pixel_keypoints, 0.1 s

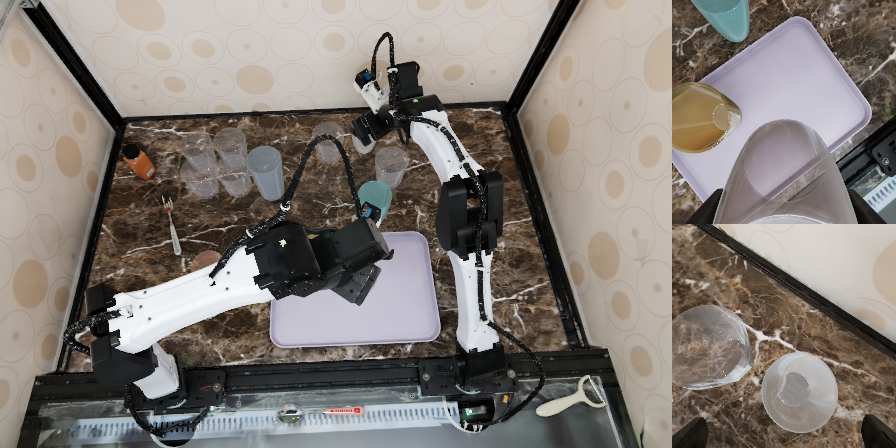R 81 -256 1024, -41 -14 90, 77 -59 26, 93. L 28 80 732, 32 10 94, 82 48 -32, 68. Camera 942, -1 -46 -89

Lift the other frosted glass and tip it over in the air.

R560340525520366525552335524 L503580515527594528504575505
